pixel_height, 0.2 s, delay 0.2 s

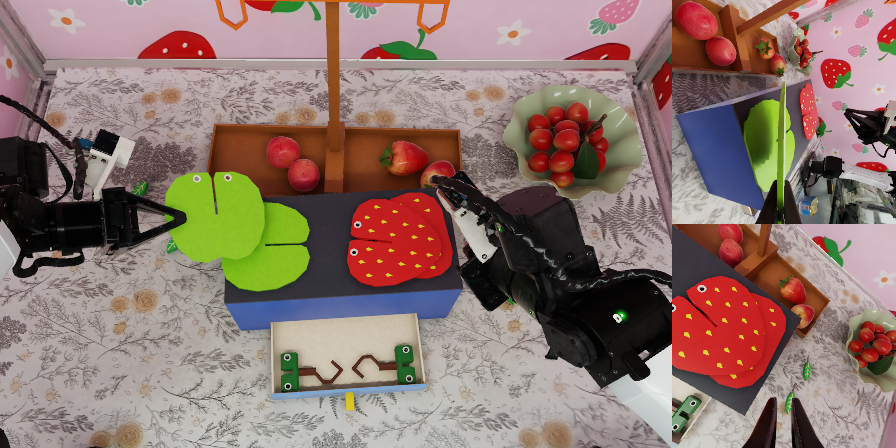R 167 631 279, -16 74 66, 79 -30 54, 13. L -214 653 319, 88 39 26, 44 -87 -21, 3. Camera 867, -1 90 43, 100 1 0

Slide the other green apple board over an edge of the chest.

R437218242511484483499 L152196245533494504497
